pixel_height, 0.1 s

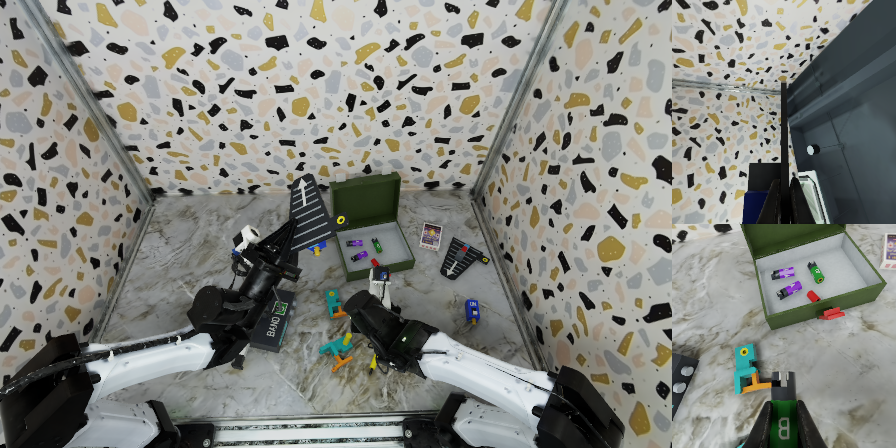R 77 748 378, -10 64 76, 99 15 0, 17. L -78 484 398, 48 -49 72, -51 -83 -23, 5. Camera 884, 0 77 64, 100 0 0

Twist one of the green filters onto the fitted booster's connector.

R360306189500493522485 L293227400500500500495
